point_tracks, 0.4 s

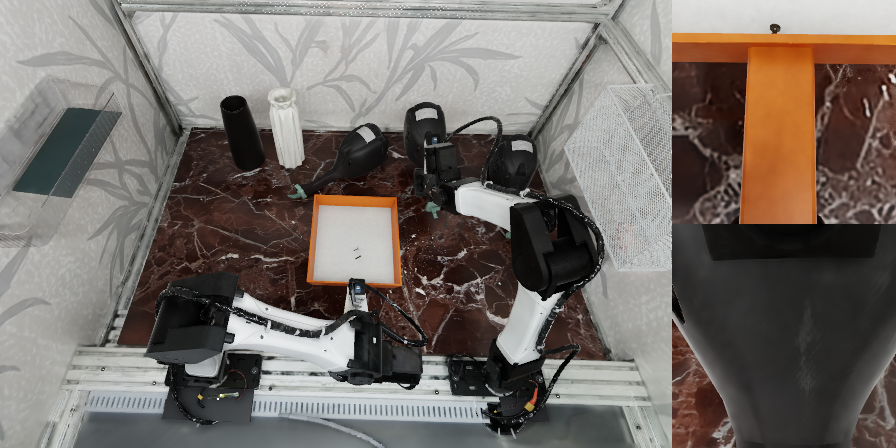R 252 -129 959, 8 -30 95, 99 -8 -11, 44. L 37 210 752, 0 -10 100, 100 3 0, 28. Camera 832, 0 -53 -85
0: (437.7, 184.8, 0.845)
1: (417.2, 177.3, 0.963)
2: (441.2, 175.2, 0.956)
10: (356.3, 348.1, 0.633)
11: (364.5, 323.1, 0.752)
12: (342.0, 322.5, 0.752)

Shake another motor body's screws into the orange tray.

0: (439.9, 177.6, 0.822)
1: (426.4, 168.7, 0.936)
2: (434.1, 167.9, 0.934)
10: (356.4, 348.1, 0.633)
11: (358.1, 322.9, 0.752)
12: (348.7, 322.7, 0.752)
